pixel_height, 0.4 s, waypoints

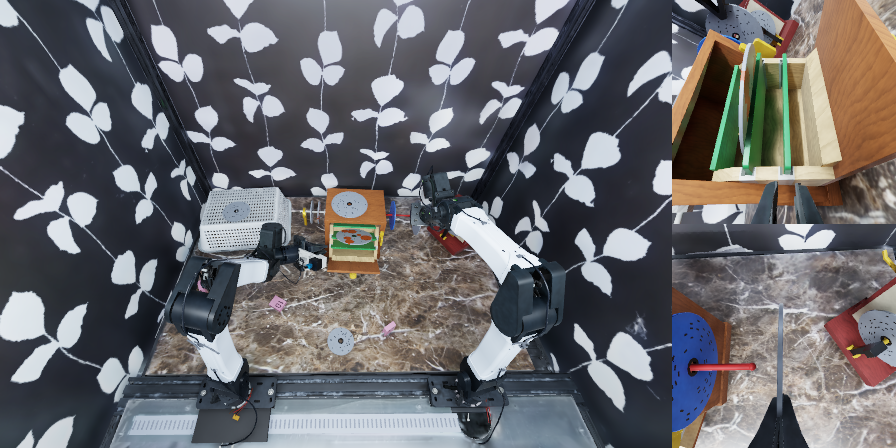R 281 651 579, 4 78 62, 100 0 -6, 3. L -35 731 502, 86 33 39, -5 81 -59, 13. Camera 856, 1 77 64, 100 -1 0

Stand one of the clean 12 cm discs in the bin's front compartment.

R420214211503498500497 L322249125500500500499
